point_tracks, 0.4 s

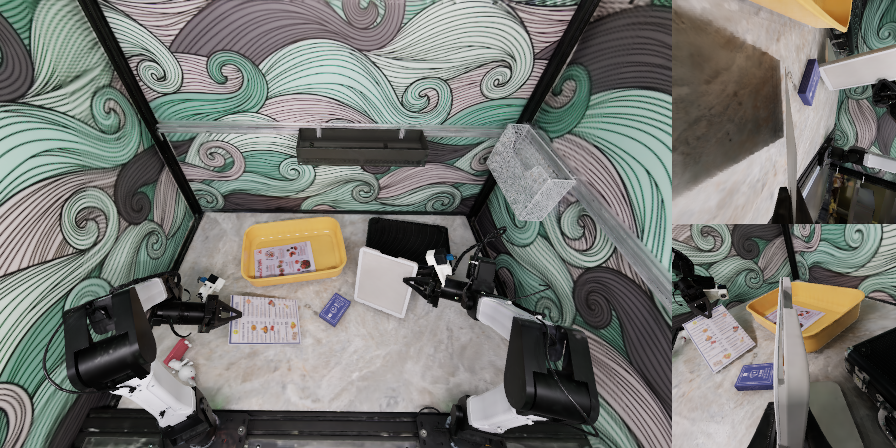R 203 153 784, -90 -18 39, 43 -47 77, 14. L -276 254 779, 85 20 49, 50 -62 -60, 1. Camera 852, 1 -67 -74
0: (454.2, 290.2, 0.737)
1: (407.0, 282.6, 0.771)
2: (409.7, 275.0, 0.797)
10: (189.3, 313.3, 0.720)
11: (238.0, 313.7, 0.773)
12: (235.9, 316.9, 0.785)

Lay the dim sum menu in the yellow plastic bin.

0: (452.1, 292.5, 0.740)
1: (405.5, 284.8, 0.768)
2: (406.5, 280.2, 0.784)
10: (189.6, 310.3, 0.724)
11: (238.0, 310.2, 0.779)
12: (235.9, 313.1, 0.791)
